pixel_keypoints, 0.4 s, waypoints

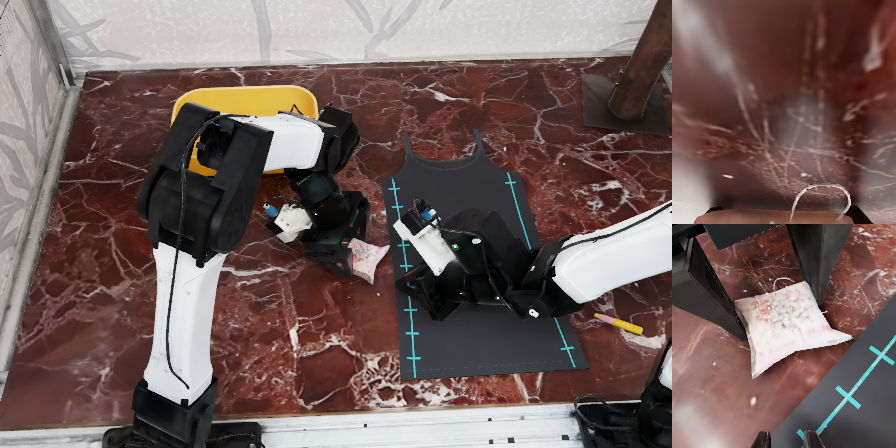R 105 82 1003, -59 6 80, 68 -50 54, 19. L 24 47 1059, 35 67 66, 35 -74 57, 60. Camera 883, 0 -61 -79

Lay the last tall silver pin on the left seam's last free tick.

R631579517551577497566547499 L487465500522524495509570505
